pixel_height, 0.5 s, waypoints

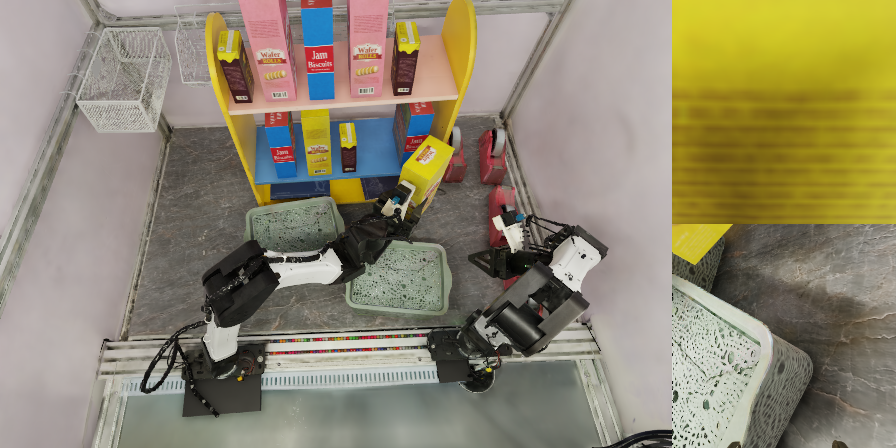R 328 846 354, -69 60 40, 72 57 39, 40. L 164 751 470, 61 1 79, 79 2 -61, 57. Camera 992, -1 88 47, 100 2 0

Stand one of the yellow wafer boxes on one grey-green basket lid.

R478257145500500500499 L417212241500556498493
